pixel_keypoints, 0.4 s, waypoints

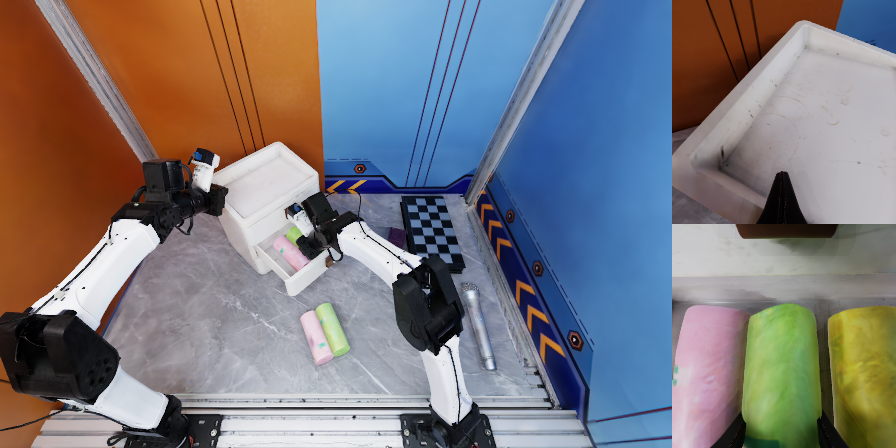R -84 61 834, -41 23 88, 70 -54 47, 39. L -293 -85 749, 28 -31 91, 94 26 -21, 0. Camera 795, -1 -65 -76

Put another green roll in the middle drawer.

R487519498468532510474527488 L357473513394461513386457515
